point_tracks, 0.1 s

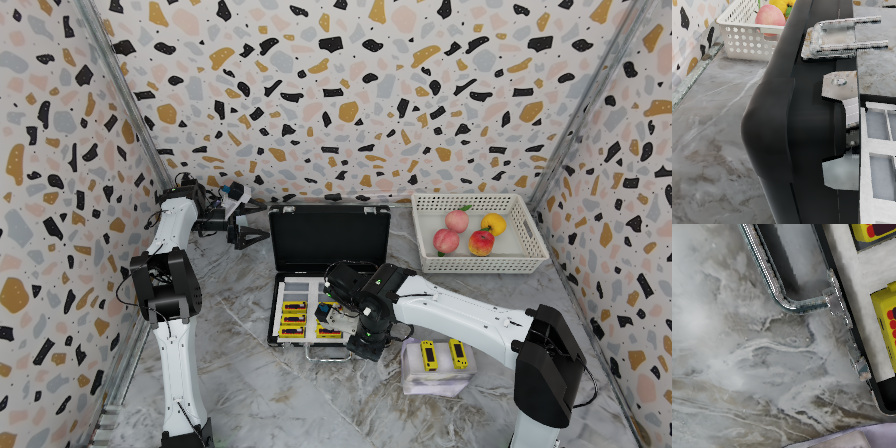R 63 260 784, -5 64 77, 40 -69 60, 30. L -185 -8 948, 95 2 31, 20 72 -66, 94. Camera 873, 0 -67 -74
0: (373.6, 322.5, 0.692)
1: (361.9, 358.2, 0.769)
2: (370.2, 337.2, 0.799)
10: (213.7, 219.8, 0.911)
11: (264.9, 237.6, 0.910)
12: (261.8, 205.6, 0.986)

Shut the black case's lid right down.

0: (353.5, 322.4, 0.707)
1: (345.1, 357.4, 0.784)
2: (346.7, 334.8, 0.815)
10: (213.3, 219.9, 0.910)
11: (264.5, 237.9, 0.910)
12: (261.4, 205.6, 0.985)
